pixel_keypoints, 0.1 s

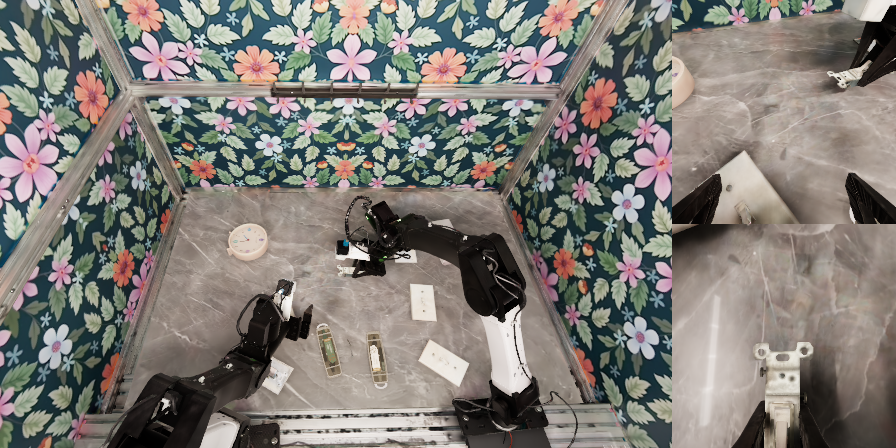R 56 135 1003, -55 56 62, -5 -76 64, 21. L -111 205 902, 28 -36 89, 95 26 -19, 91. Camera 923, 2 -61 -79

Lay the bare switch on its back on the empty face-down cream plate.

R555528485527557505528548492 L437662500478629499437608501
